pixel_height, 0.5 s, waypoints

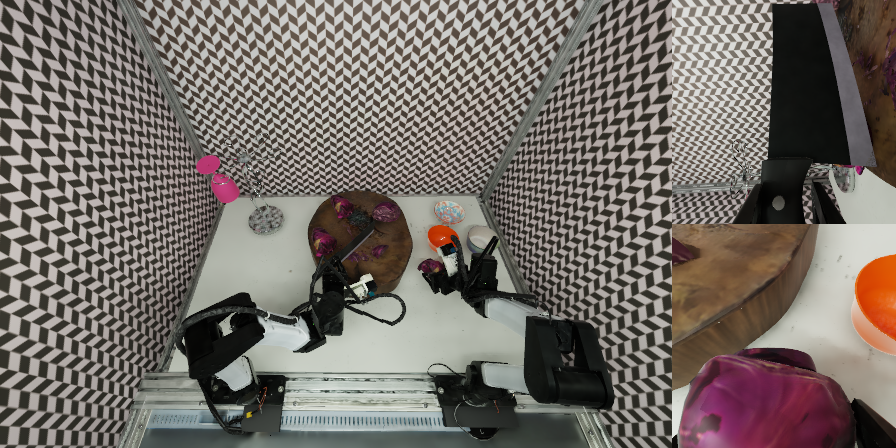R 309 806 440, -37 61 70, 90 5 44, 82. L -16 691 407, 5 4 100, -5 100 -4, 31. Camera 882, -2 78 62, 100 2 0

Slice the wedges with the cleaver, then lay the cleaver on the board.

R440269046506521498494 L336263190500500500469
